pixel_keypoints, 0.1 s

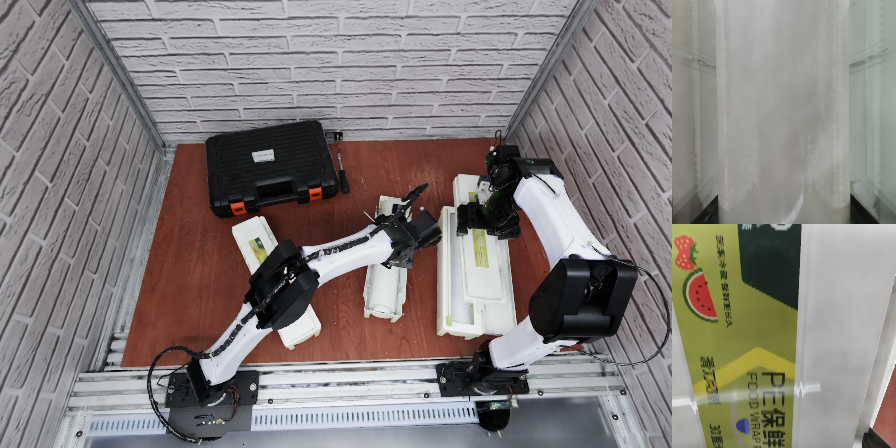R 342 23 844, 0 46 89, 99 10 -5, 88. L 138 76 921, 5 13 99, 98 17 -7, 64. Camera 878, 1 -51 -86

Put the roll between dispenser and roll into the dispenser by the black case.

R661477500627512499654517501 L557540506560546507544542503
